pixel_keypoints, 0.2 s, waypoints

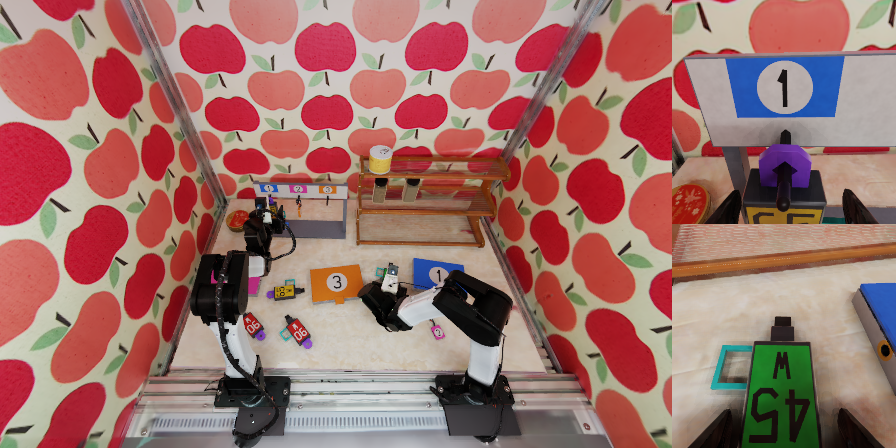R 185 212 962, 22 -31 92, 97 17 -17, 70. L -229 -53 964, 4 -73 68, 100 3 -2, 65. Camera 889, 0 -64 -77

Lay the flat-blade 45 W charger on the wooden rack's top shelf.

R550618503538583503566593502 L428516500448478500422477500
